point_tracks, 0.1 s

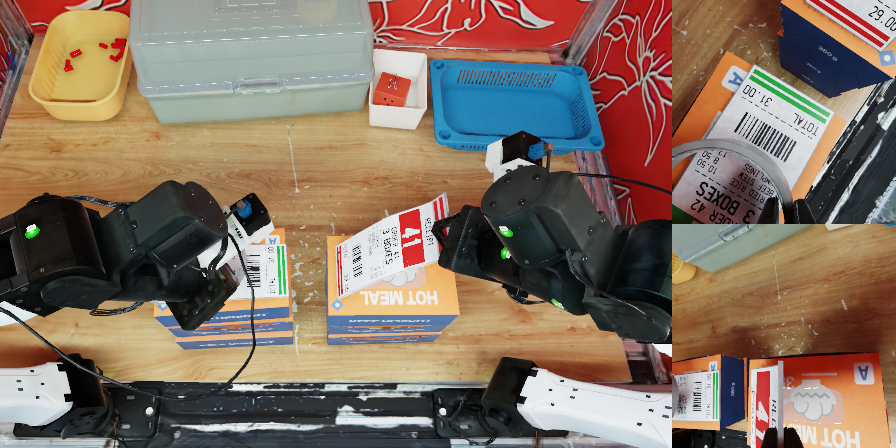R 121 6 605, -42 -21 88, 86 23 46, 1. L -131 69 652, 36 17 92, 60 71 -36, 6. Camera 852, 5 -47 -88
0: (522.3, 257.7, 0.499)
1: (437.3, 227.5, 0.600)
2: (451.9, 231.7, 0.610)
10: (162.1, 272.7, 0.542)
11: (232.7, 290.0, 0.648)
12: (221.2, 273.4, 0.657)

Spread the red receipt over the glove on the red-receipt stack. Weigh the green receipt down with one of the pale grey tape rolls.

0: (526.1, 270.5, 0.531)
1: (448.5, 239.9, 0.635)
2: (462.0, 243.1, 0.644)
10: (175.9, 285.9, 0.565)
11: (241.8, 294.9, 0.672)
12: (233.0, 282.9, 0.679)
